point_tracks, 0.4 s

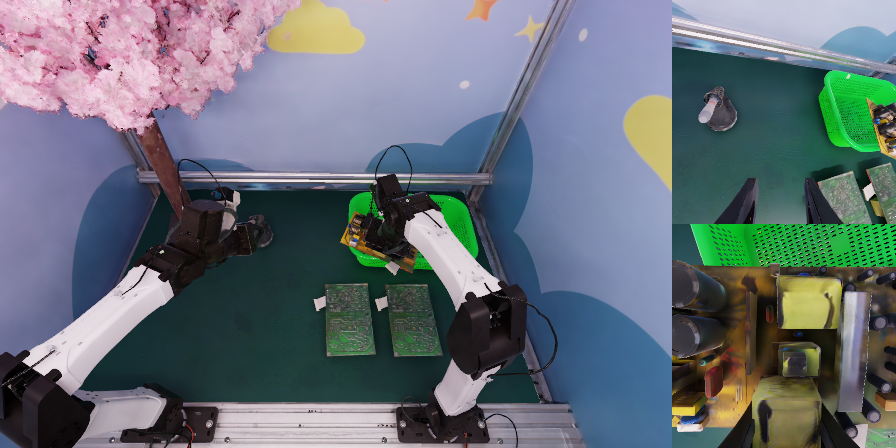R 114 60 846, -10 35 93, 92 39 -5, 37. L -198 18 791, 35 -22 91, 93 -8 -37, 36. Camera 879, 1 -63 -77
0: (392.7, 232.5, 0.734)
1: (370.3, 243.3, 0.847)
2: (391.1, 252.1, 0.844)
10: (219.5, 245.8, 0.681)
11: (262.8, 230.8, 0.780)
12: (243.4, 232.5, 0.801)

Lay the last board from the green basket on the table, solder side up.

0: (384.1, 243.8, 0.694)
1: (368.4, 254.6, 0.808)
2: (375.5, 258.8, 0.807)
10: (221.7, 265.5, 0.644)
11: (270.3, 243.6, 0.733)
12: (252.6, 248.5, 0.761)
